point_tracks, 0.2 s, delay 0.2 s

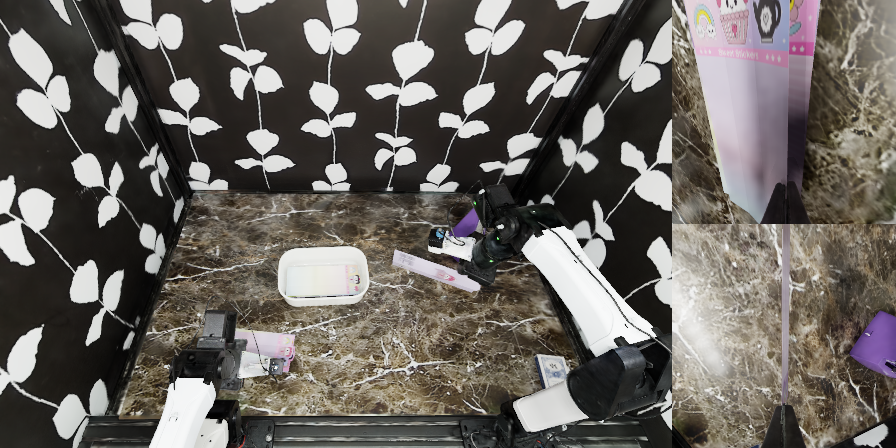R 288 107 783, -16 46 87, 40 -77 49, 0. L -228 323 808, 0 34 94, -7 94 -34, 3. Camera 878, 2 -64 -77
0: (492.3, 250.1, 0.678)
1: (461.8, 274.8, 0.778)
2: (463.8, 267.4, 0.788)
10: (222.9, 364.0, 0.695)
11: (238.0, 367.1, 0.804)
12: (239.6, 356.6, 0.811)

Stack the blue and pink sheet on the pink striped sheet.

0: (492.3, 250.1, 0.678)
1: (461.9, 274.9, 0.778)
2: (463.8, 267.4, 0.788)
10: (224.6, 358.0, 0.706)
11: (236.2, 378.0, 0.800)
12: (242.6, 343.4, 0.831)
